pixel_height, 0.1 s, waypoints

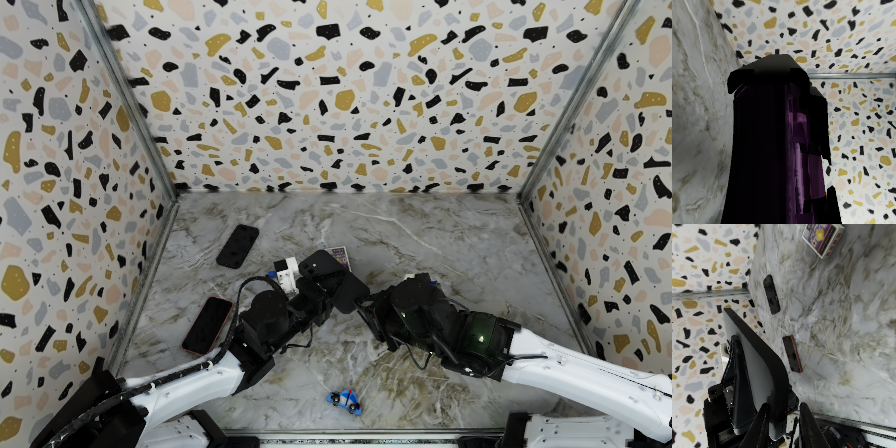R 59 643 347, -60 55 58, 39 84 -39, 21. L 18 647 413, 71 2 70, 1 -100 2, 9. Camera 889, 1 76 65, 100 -1 0

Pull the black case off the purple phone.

R362305248500500500498 L340278242500498501491
